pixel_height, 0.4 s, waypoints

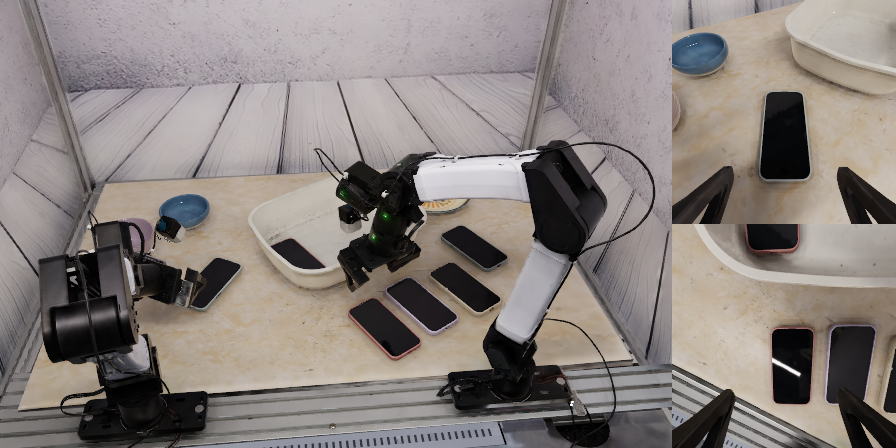R 63 738 818, -16 97 18, 82 3 57, 86. L -305 776 859, 36 58 73, 90 -2 -43, 86. Camera 865, 0 60 80, 100 1 0

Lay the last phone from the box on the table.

R323226147501496503501 L181277089500500500501
